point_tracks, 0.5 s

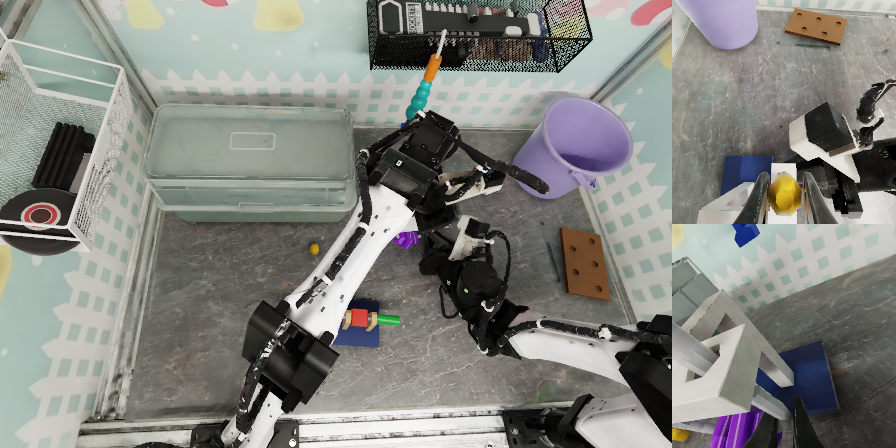R 202 21 723, -29 -74 61, 86 8 51, 9. L 211 -27 610, 65 19 73, 14 92 -37, 20. Camera 750, 7 -40 -91
0: (456.6, 279.4, 0.650)
1: (423.5, 233.0, 0.715)
2: (433.0, 233.8, 0.730)
10: (419.9, 192.2, 0.522)
11: (453.2, 219.3, 0.603)
12: (447.4, 199.8, 0.618)

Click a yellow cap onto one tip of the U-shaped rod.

0: (456.6, 279.4, 0.650)
1: (425.0, 233.2, 0.718)
2: (431.5, 233.7, 0.728)
10: (419.7, 192.6, 0.532)
11: (450.7, 214.9, 0.616)
12: (447.8, 205.3, 0.624)
